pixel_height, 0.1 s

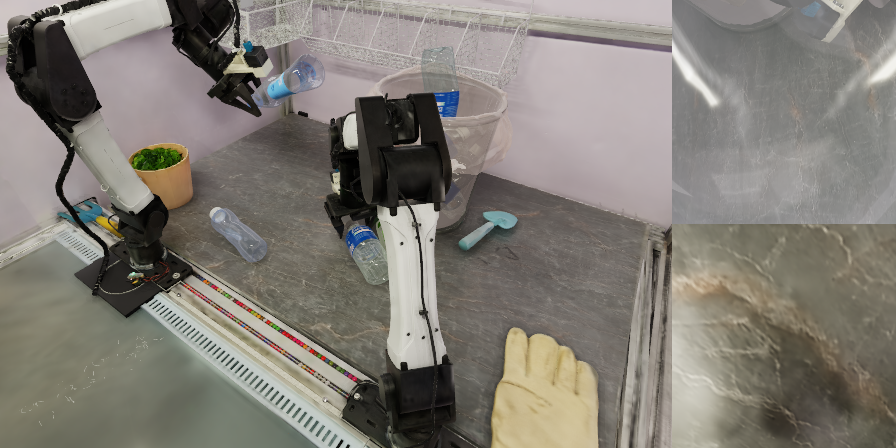R 39 546 659, 3 99 12, 94 -7 33, 64. L -161 318 791, 65 76 0, -39 33 -86, 29. Camera 577, 0 63 78, 100 0 0

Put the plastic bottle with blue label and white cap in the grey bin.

R355233020498500499501 L272088295497494484471
